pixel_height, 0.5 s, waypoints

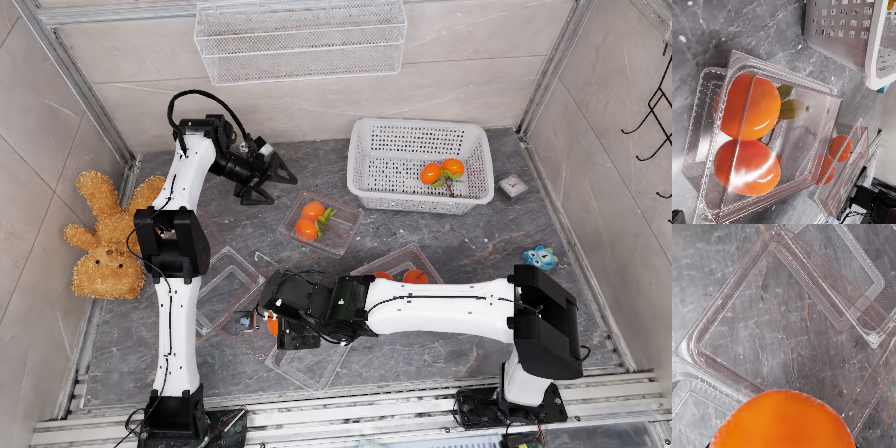R -115 746 279, -51 82 27, -4 -33 94, 53. L -145 752 595, 76 64 -2, 64 -76 -1, 92. Camera 889, -2 83 55, 100 2 0

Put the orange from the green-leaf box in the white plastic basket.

R303242220502524502495 L280190137500500500501
